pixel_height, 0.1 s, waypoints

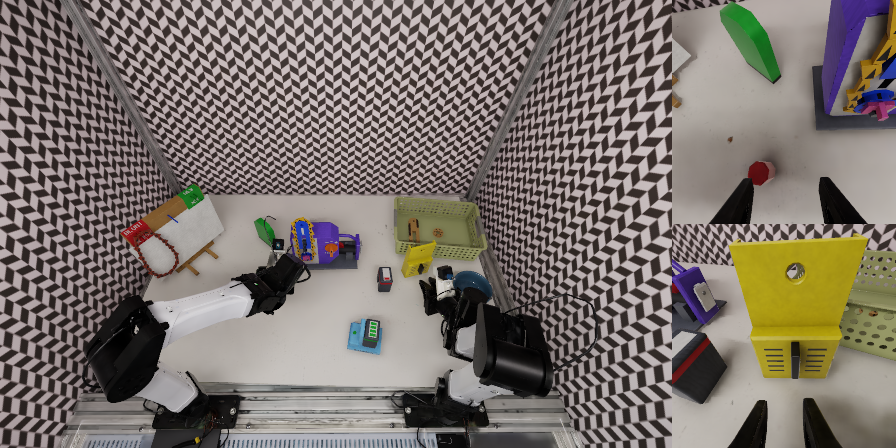R 269 813 432, -29 36 89, 95 3 30, 27. L -177 769 444, -17 66 73, 98 18 6, 45. Camera 878, 0 78 63, 100 0 0

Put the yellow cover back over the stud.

R429280074505505498499 L261276104462449465499
